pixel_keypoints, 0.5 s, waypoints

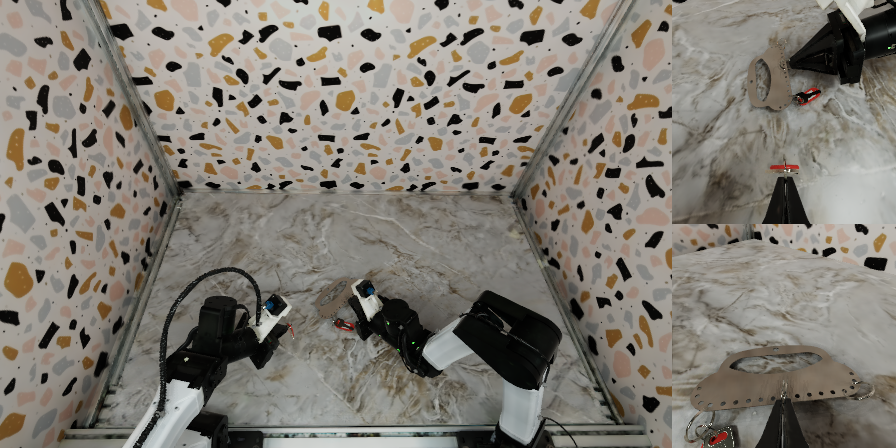R 42 201 918, -62 -31 72, 75 -50 43, 2. L -118 235 794, 62 -1 79, 64 59 -50, 2. Camera 875, 2 -64 -77

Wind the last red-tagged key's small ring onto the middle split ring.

R551651491513612482518607479 L402680500449662502445655498
